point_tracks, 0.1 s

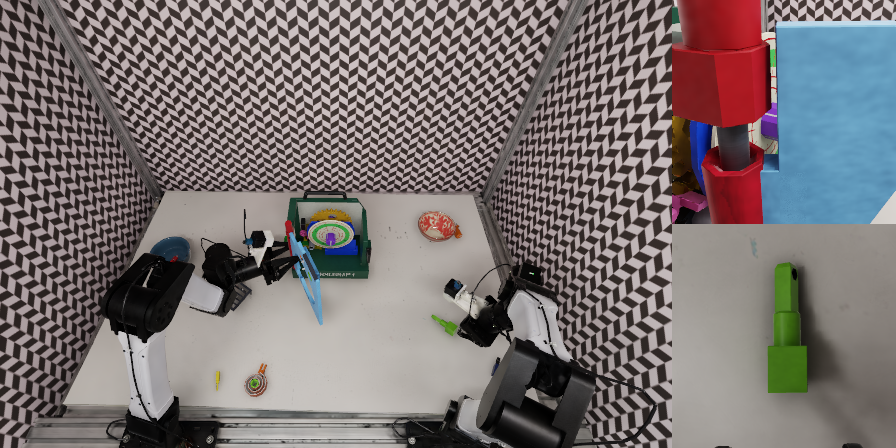R 317 249 826, -22 43 88, 70 -56 45, 42. L -114 74 890, 91 -32 26, 41 70 -59, 42. Camera 870, 0 -64 -77
0: (498.6, 317.2, 0.721)
1: (460.1, 335.8, 0.812)
2: (473.7, 317.9, 0.840)
10: (247.2, 268.7, 0.859)
11: (296.3, 261.4, 0.872)
12: (288.3, 243.7, 0.908)

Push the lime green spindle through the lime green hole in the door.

0: (501.9, 323.0, 0.726)
1: (458.0, 335.4, 0.818)
2: (471.4, 317.1, 0.847)
10: (247.3, 268.8, 0.859)
11: (293.6, 255.3, 0.884)
12: (291.0, 249.6, 0.896)
